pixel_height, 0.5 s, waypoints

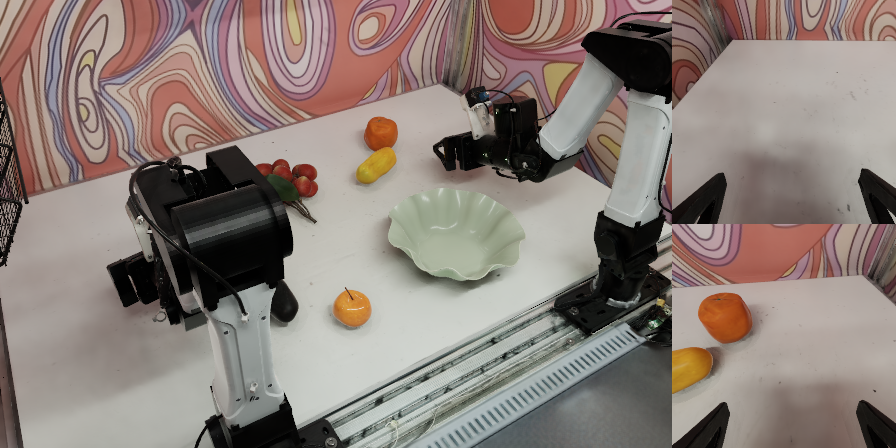R 250 592 961, -41 38 83, 90 1 43, 95. L -286 588 614, -60 42 68, 76 3 65, 95. Camera 659, 0 64 77, 100 -1 0

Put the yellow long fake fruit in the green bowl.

R444141077472507511500
